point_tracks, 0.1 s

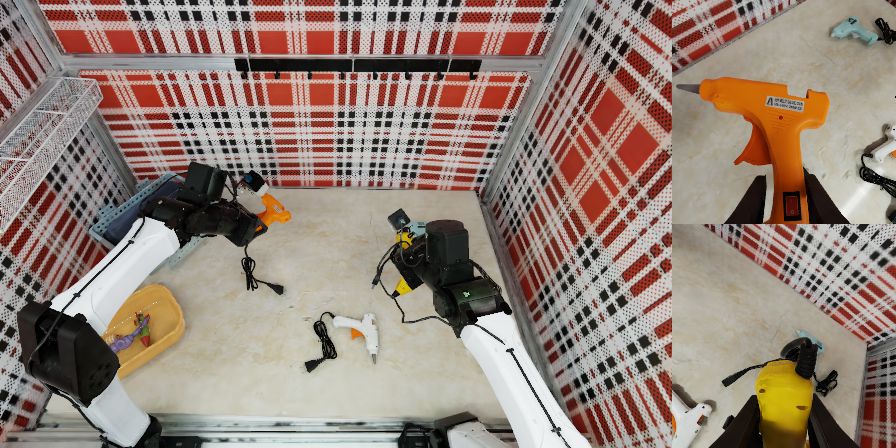R 153 50 774, -17 -26 95, 82 -57 -1, 31. L -179 3 846, 46 9 88, 76 48 -44, 26. Camera 894, 1 -64 -77
0: (433.4, 269.7, 0.660)
1: (399.2, 254.7, 0.774)
2: (419.5, 240.8, 0.774)
10: (218.4, 220.4, 0.740)
11: (264.2, 230.5, 0.835)
12: (250.7, 220.7, 0.856)

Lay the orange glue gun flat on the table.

0: (433.4, 269.7, 0.660)
1: (405.4, 250.4, 0.774)
2: (413.3, 245.0, 0.774)
10: (218.6, 206.0, 0.759)
11: (256.2, 209.5, 0.867)
12: (249.7, 206.2, 0.874)
